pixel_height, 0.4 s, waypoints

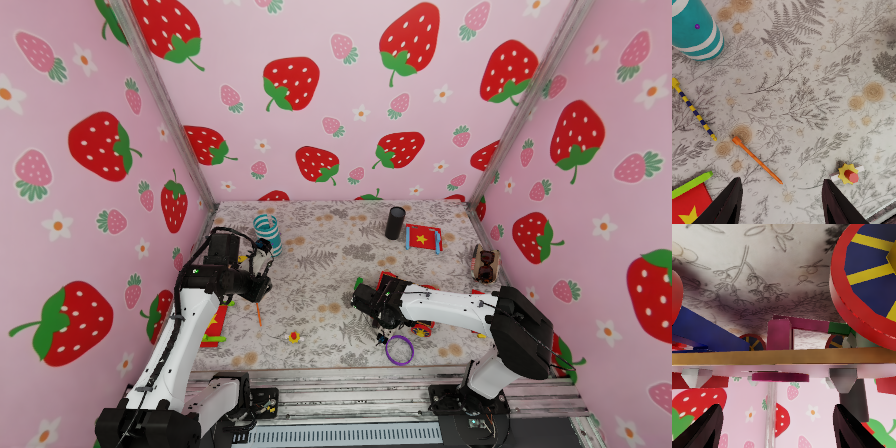R 216 767 380, 42 70 57, -82 3 57, 74. L -198 673 381, 25 86 45, 88 0 -47, 53. Camera 863, 1 74 67, 100 -1 0

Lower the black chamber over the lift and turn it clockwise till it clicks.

R403299103501501502501 L261283191500500500501
